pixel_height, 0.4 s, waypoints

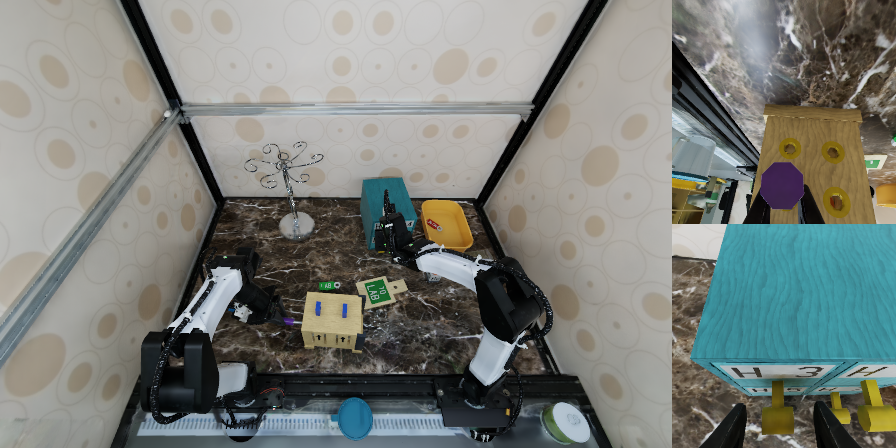R 173 747 590, -5 60 80, 100 -3 8, 45. L -147 763 299, 51 85 -13, 10 10 99, 17. Camera 883, 0 76 65, 100 -1 0

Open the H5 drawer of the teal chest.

R386242147535503513505 L282319119500500500483
